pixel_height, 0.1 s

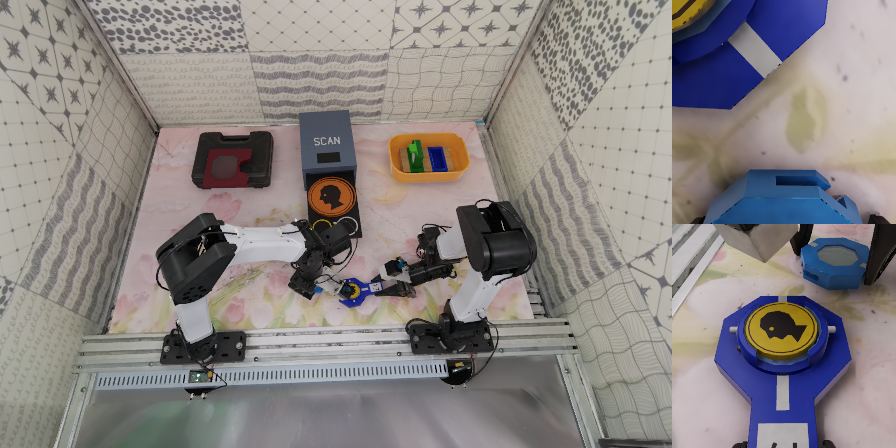R 115 928 330, -89 43 -18, -20 -1 98, 30. L -59 924 342, 1 100 1, -51 1 -86, 73. Camera 941, 0 87 49, 100 0 0

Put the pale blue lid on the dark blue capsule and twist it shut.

R378287013500500500490 L314282016500500501478
